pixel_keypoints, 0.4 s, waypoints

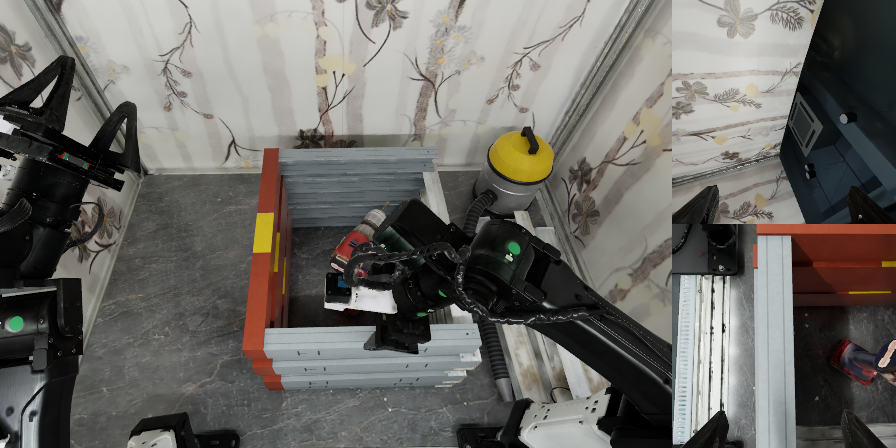R 52 142 596, -49 48 73, -1 -84 54, 73. L -252 -137 425, 31 -94 16, -18 -22 -96, 84. Camera 876, -1 -57 -82

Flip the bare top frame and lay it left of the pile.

R549636621509722599506634600 L215465499223264505295341495
